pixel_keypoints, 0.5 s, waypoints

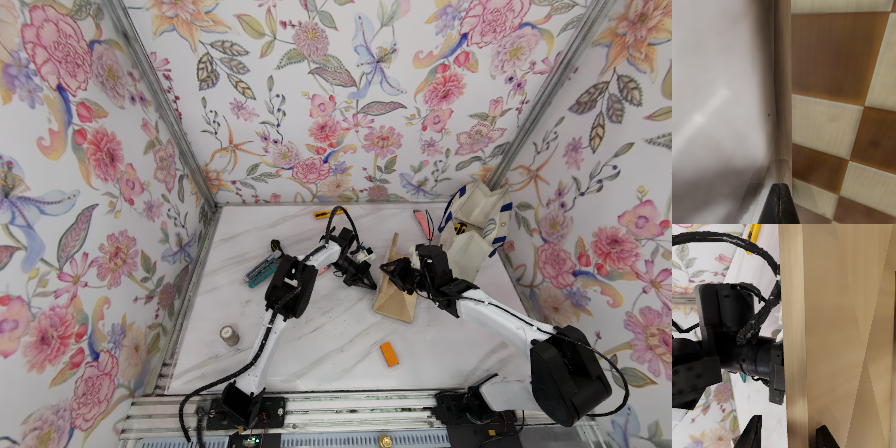R 155 142 866, -61 -8 79, 53 70 48, 32. L 127 214 967, 77 62 16, 48 -39 -78, 0. Camera 899, 1 -63 -77

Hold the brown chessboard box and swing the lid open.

R578577503542553504552571508 L502555508531584513527586512
